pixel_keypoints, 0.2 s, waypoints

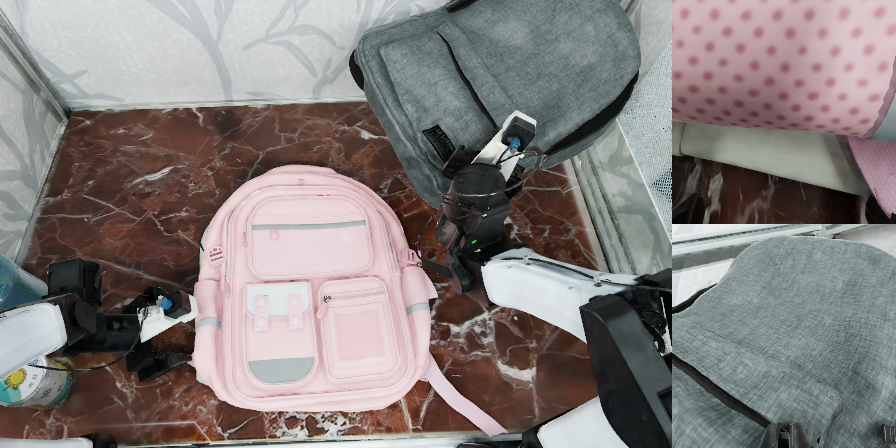R 247 -131 699, 46 -78 43, 87 49 -5, 8. L -256 185 781, 64 18 75, 32 82 -47, 88. Camera 789, -2 -48 -87

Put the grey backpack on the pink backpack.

R621494509644413527655421523 L284659501359707502349617501
